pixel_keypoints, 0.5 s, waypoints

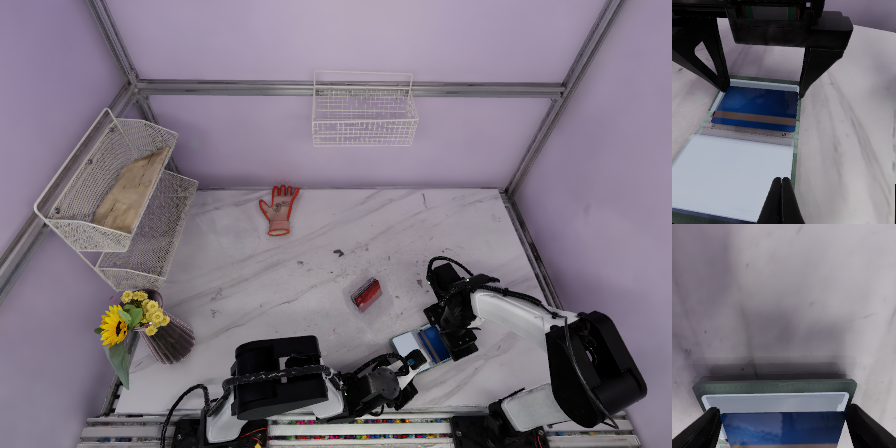R 276 290 881, 2 63 78, 38 71 -59, 85. L 188 349 831, 78 -8 63, 50 68 -54, 0. Camera 889, 1 -63 -78

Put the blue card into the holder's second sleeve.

R616642504594645501615697506 L541747507578726509572715509
